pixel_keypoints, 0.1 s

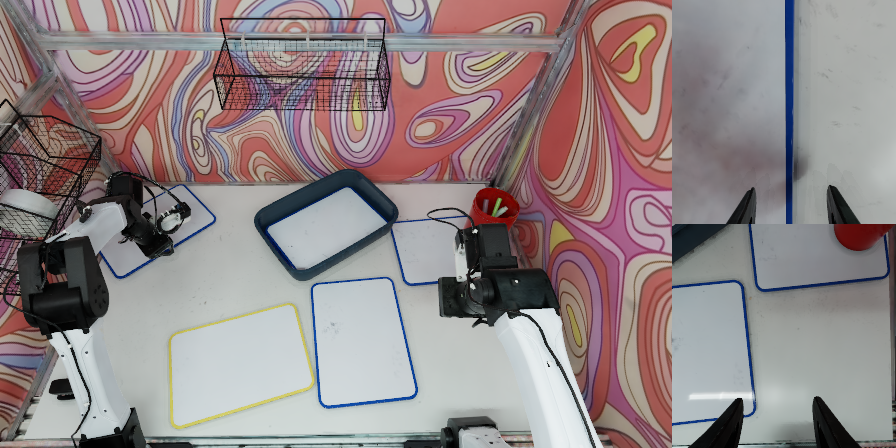R 227 141 732, 2 23 97, 100 0 -2, 50. L -453 55 1025, 2 34 94, 67 70 -26, 47. Camera 868, 0 -63 -77

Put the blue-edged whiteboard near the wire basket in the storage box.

R642612504600619502640618503 L306510500335543501323520499
